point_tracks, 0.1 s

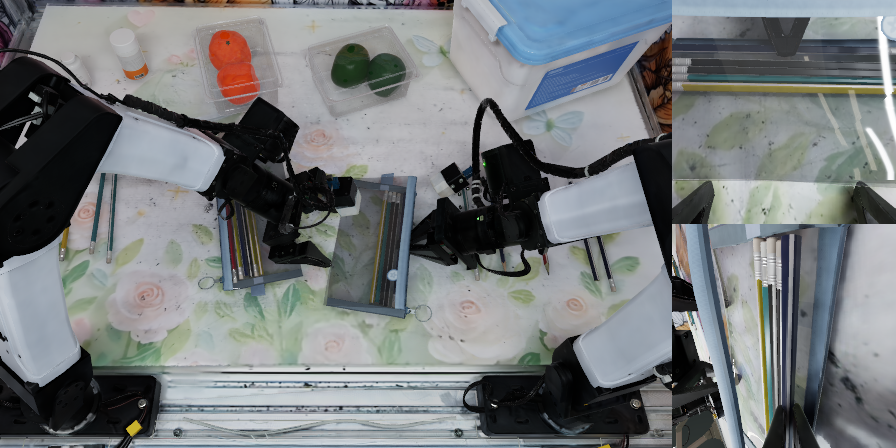R 103 30 771, -79 19 59, 60 47 65, 6. L -13 15 781, 67 45 59, -15 86 -48, 90. Camera 704, 2 -48 -88
0: (484.4, 229.4, 0.701)
1: (401.9, 240.3, 0.763)
2: (410.9, 248.1, 0.780)
10: (266.9, 195.2, 0.710)
11: (321.3, 267.4, 0.754)
12: (333.2, 203.0, 0.807)

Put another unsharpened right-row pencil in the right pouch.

0: (485.4, 230.4, 0.700)
1: (400.8, 241.0, 0.759)
2: (415.5, 253.2, 0.784)
10: (267.0, 195.3, 0.710)
11: (321.3, 267.6, 0.754)
12: (333.3, 202.9, 0.807)
